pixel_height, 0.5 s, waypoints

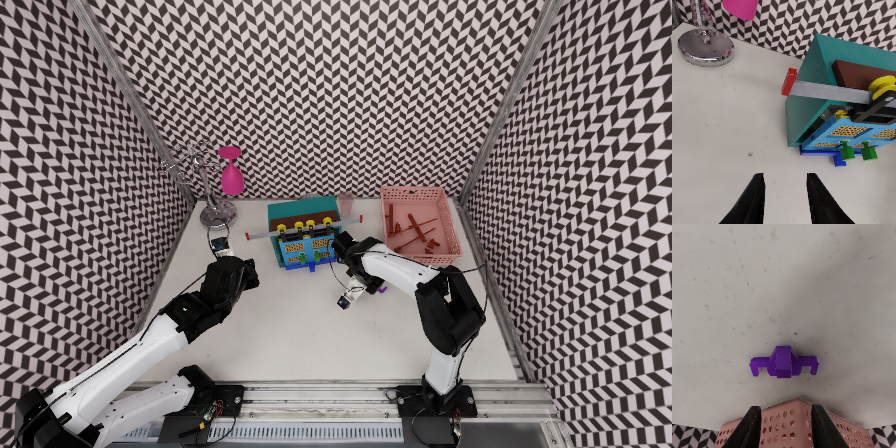R 96 803 428, 23 94 25, -72 -1 69, 36. L -257 670 414, 0 50 87, 96 -25 15, 29. Camera 878, -1 77 64, 100 1 0

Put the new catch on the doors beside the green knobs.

R371285043504499497501 L246264207500500500501
